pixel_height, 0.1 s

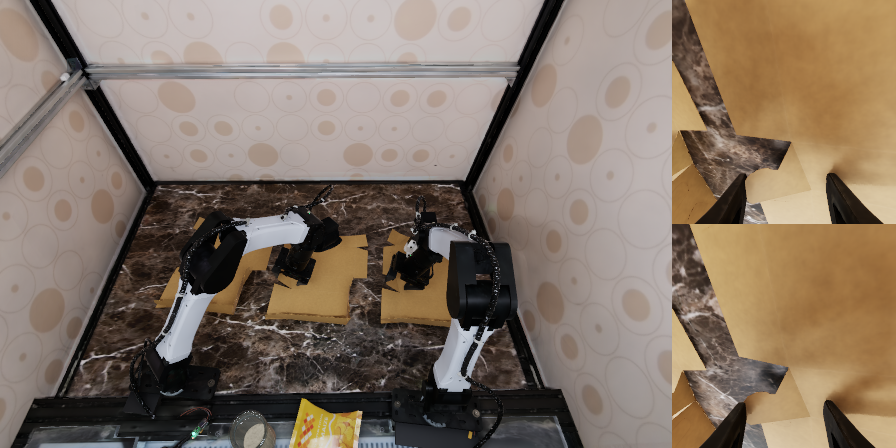R 187 862 479, -33 94 3, 91 33 -26, 58. L -124 863 489, -32 95 0, 92 31 -24, 57. Camera 887, 1 78 62, 100 -1 0

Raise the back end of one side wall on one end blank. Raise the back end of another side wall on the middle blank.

R399285017503497514497 L288281017503497518498
